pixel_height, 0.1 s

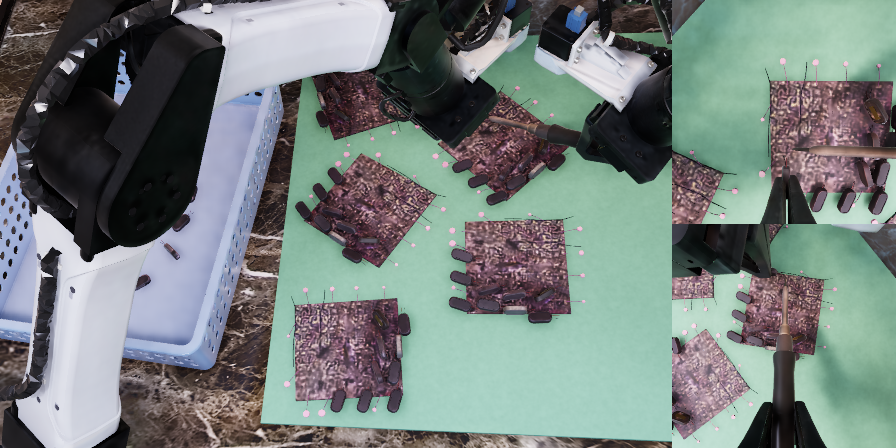R 158 647 432, -37 87 32, 65 0 76, 15. L 38 697 501, 26 94 22, 65 0 -76, 4. Camera 736, -11 87 49, 99 12 0

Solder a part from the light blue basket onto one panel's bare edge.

R596141089500500500485 L456126031500499501498
